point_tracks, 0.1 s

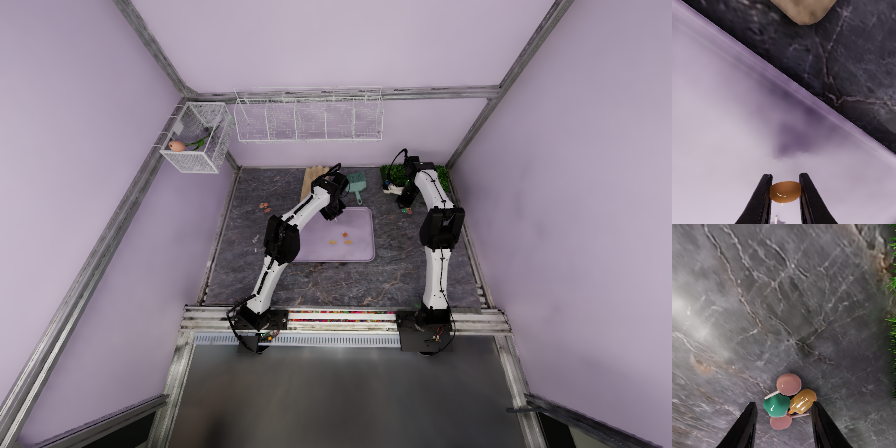R 314 -95 937, 3 42 91, 52 -78 34, 42. L -9 -36 923, 9 37 93, 81 -57 15, 19. Camera 850, -3 -44 -90
0: (410.7, 189.2, 0.828)
1: (400.0, 208.8, 0.927)
2: (405.3, 199.1, 0.948)
10: (331.3, 204.2, 0.812)
11: (337.5, 213.8, 0.926)
12: (330.7, 218.5, 0.920)

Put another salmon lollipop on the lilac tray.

0: (410.8, 188.7, 0.832)
1: (400.0, 208.1, 0.931)
2: (404.8, 198.0, 0.952)
10: (331.7, 202.7, 0.807)
11: (337.4, 212.5, 0.921)
12: (332.9, 215.8, 0.918)
